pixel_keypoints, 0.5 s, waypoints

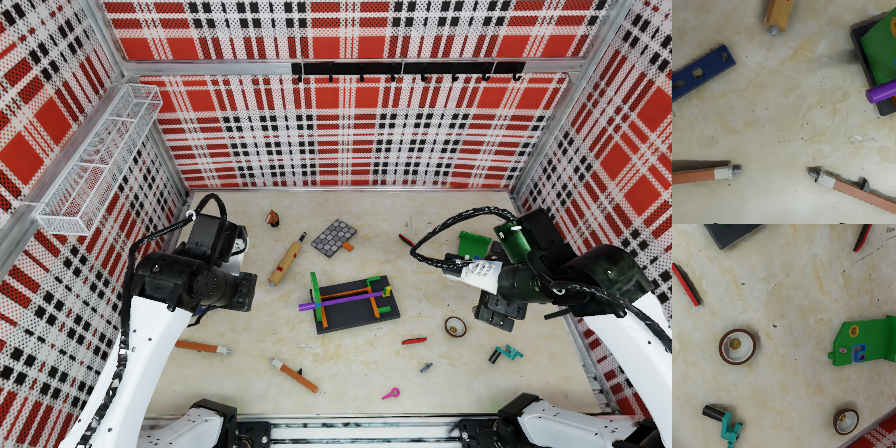R 278 116 659, -12 21 97, 32 -92 24, 90. L -193 133 691, 6 26 96, 99 11 -9, 45. Camera 886, 0 -64 -77

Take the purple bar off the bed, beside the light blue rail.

R688587500 L409576645445617584434585618
